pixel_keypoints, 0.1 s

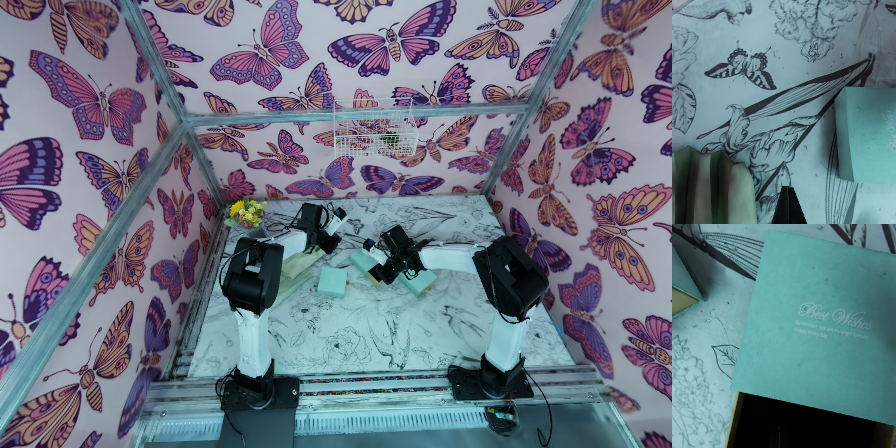R 149 166 958, -34 37 86, 63 -59 50, 0. L 5 57 995, 54 11 83, 66 56 -50, 0. Camera 872, -2 -65 -76

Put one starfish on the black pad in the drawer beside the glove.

R560559502540573502543567502 L484520505505527503501521503
